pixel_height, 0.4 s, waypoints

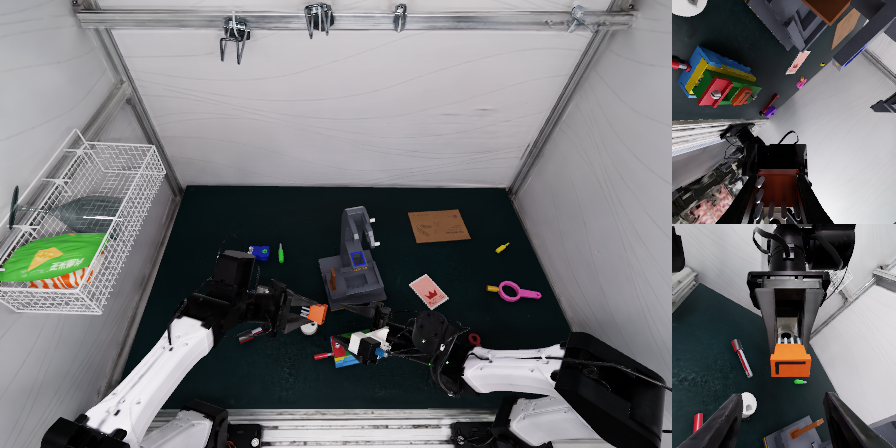R 20 692 309, -94 7 33, 21 -65 73, 63. L -50 686 334, 86 48 18, 22 -65 73, 31. Camera 877, 1 77 64, 100 -1 0

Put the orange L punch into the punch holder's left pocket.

R333318193502500501501 L309310191500500500486
